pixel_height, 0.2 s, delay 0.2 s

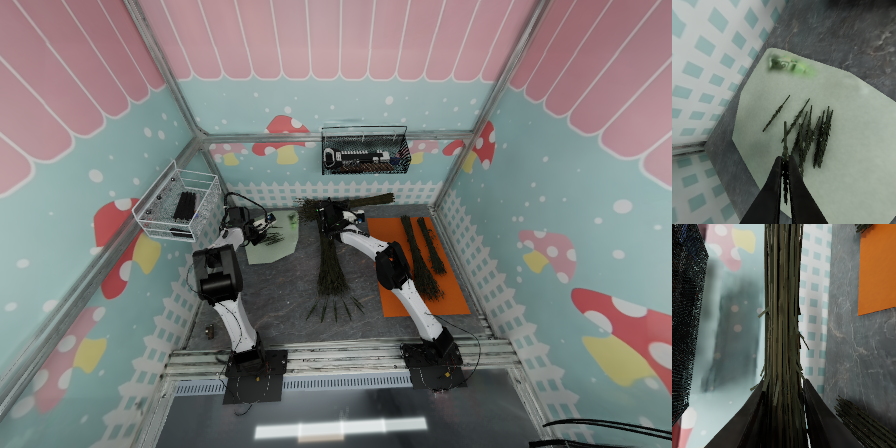R 64 701 710, 48 18 86, 10 96 -25, 37. L -323 793 623, 22 74 63, 60 41 -69, 6. Camera 884, 1 76 65, 100 -2 0

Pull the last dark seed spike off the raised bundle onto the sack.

R350205185497495500463 L264232090500500500533
